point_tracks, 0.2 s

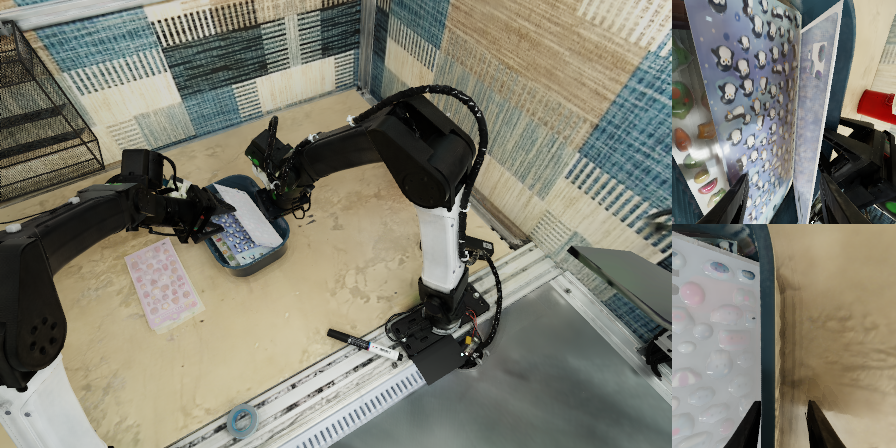R -141 -29 840, -36 34 87, 80 -37 47, 35. L -237 -12 769, 58 8 81, 56 -76 -33, 50. Camera 701, 0 -58 -81
0: (287.2, 189.8, 0.735)
1: (264.1, 215.7, 0.827)
2: (285.1, 207.4, 0.852)
10: (169.7, 212.0, 0.672)
11: (231.5, 205.2, 0.758)
12: (216.2, 230.7, 0.781)

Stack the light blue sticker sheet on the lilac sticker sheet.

0: (287.2, 189.8, 0.736)
1: (264.1, 215.8, 0.827)
2: (284.9, 207.4, 0.853)
10: (186.8, 198.9, 0.675)
11: (242.6, 200.8, 0.769)
12: (228.0, 220.7, 0.783)
